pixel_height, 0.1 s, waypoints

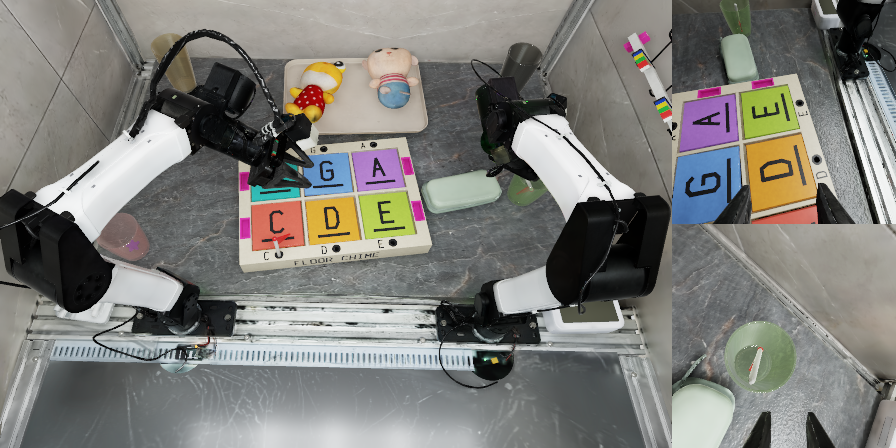R 398 660 471, 68 70 23, 58 -33 -74, 22. L -54 604 410, 80 60 -7, -9 1 -100, 37. Camera 840, 0 89 45, 100 -1 0

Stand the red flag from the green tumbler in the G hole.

R519171132522521507499 L307123309435467468501
